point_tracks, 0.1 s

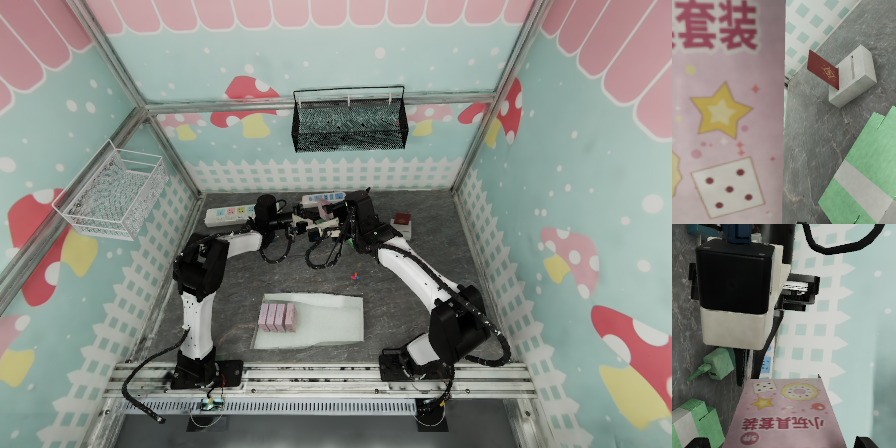R -25 -21 851, -58 -21 78, -17 -91 -37, 62. L -61 -30 977, 96 -16 23, 8 94 32, 2. Camera 922, -2 -60 -80
0: (352.8, 225.7, 0.757)
1: (330.3, 229.3, 0.866)
2: (325.5, 204.6, 0.836)
10: (284.2, 220.6, 0.949)
11: (318.9, 218.4, 0.981)
12: (318.3, 212.3, 0.974)

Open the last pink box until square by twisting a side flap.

0: (358.6, 225.0, 0.764)
1: (331.4, 229.4, 0.864)
2: (327.0, 206.0, 0.833)
10: (284.3, 220.4, 0.949)
11: (319.0, 217.9, 0.979)
12: (318.5, 212.4, 0.972)
